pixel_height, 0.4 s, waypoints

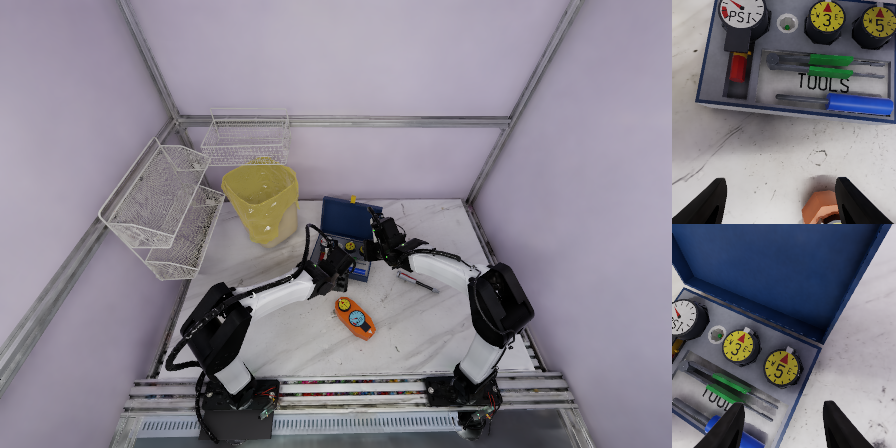R 136 787 545, -21 76 61, 97 11 20, 52. L -4 801 441, 9 83 54, 99 -1 -16, 68. Camera 901, 1 77 64, 100 -2 0

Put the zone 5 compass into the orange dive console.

R368243108492494487506 L337290105501470502493
